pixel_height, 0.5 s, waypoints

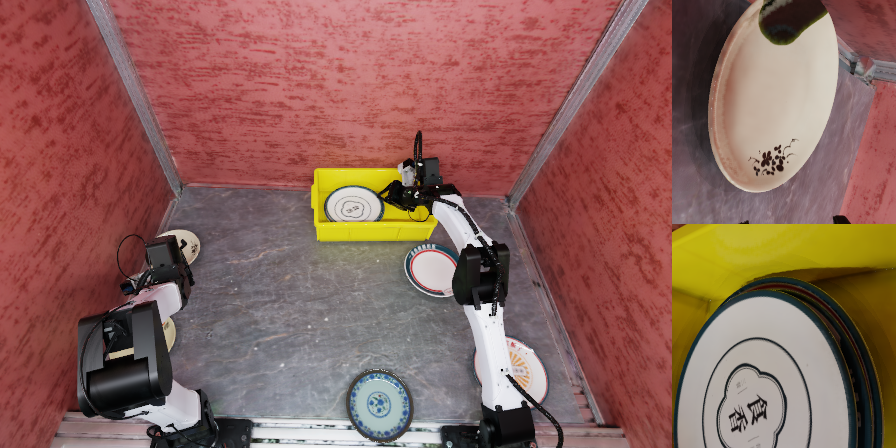R 180 784 748, -57 63 53, 79 60 13, 27. L -389 789 500, -38 62 69, -30 -79 54, 31. Camera 883, 3 78 63, 100 -4 0

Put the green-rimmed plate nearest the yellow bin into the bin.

R396196123495498495501 L174262094500500500499
